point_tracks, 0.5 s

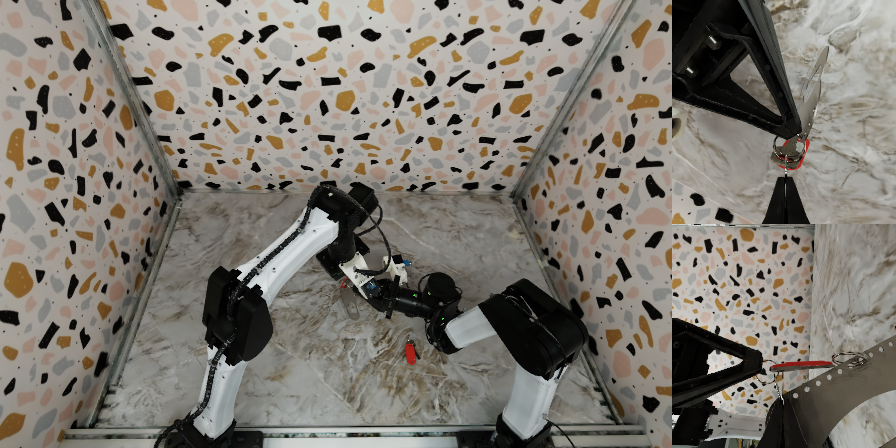R 53 151 838, -96 -21 17, 0 64 77, 2. L 25 111 834, 12 58 80, -81 53 -26, 2. Camera 875, 2 -64 -77
0: (409.8, 301.7, 0.817)
1: (358.8, 286.4, 0.830)
2: (358.3, 291.1, 0.846)
10: (341.0, 244.1, 0.737)
11: (343.0, 274.6, 0.831)
12: (350.5, 269.2, 0.836)

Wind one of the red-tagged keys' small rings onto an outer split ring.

0: (408.3, 301.5, 0.817)
1: (357.0, 287.7, 0.826)
2: (356.4, 292.2, 0.842)
10: (339.4, 243.2, 0.737)
11: (342.0, 275.0, 0.829)
12: (349.1, 270.4, 0.834)
